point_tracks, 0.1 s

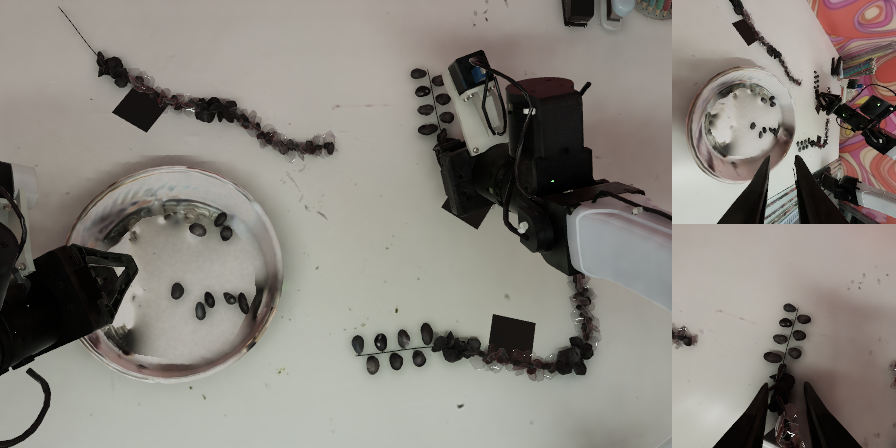R 130 -79 933, -32 -30 90, 91 -36 21, 35. L -182 39 720, 46 -28 84, 77 -34 -54, 23. Camera 853, 7 -35 -94
0: (515.8, 178.9, 0.826)
1: (435.3, 158.4, 0.927)
2: (481.3, 140.8, 0.939)
10: (-2.1, 327.8, 0.619)
11: (130.1, 263.7, 0.708)
12: (96.4, 279.9, 0.731)

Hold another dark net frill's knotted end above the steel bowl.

0: (515.6, 179.0, 0.826)
1: (434.6, 158.8, 0.928)
2: (481.7, 140.8, 0.939)
10: (-2.2, 327.9, 0.619)
11: (130.5, 263.5, 0.708)
12: (96.0, 280.1, 0.732)
